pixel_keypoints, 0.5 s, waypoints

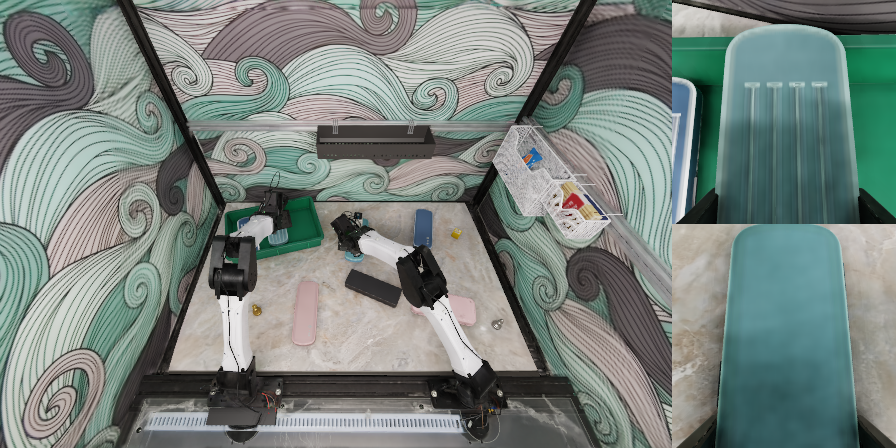R 80 78 1079, 14 7 99, 98 12 -15, 74. L -242 -9 1081, -18 0 98, 96 -20 17, 74. Camera 895, -1 -65 -76

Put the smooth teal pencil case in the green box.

R517529506511528502525530510 L439497499447494496434498502
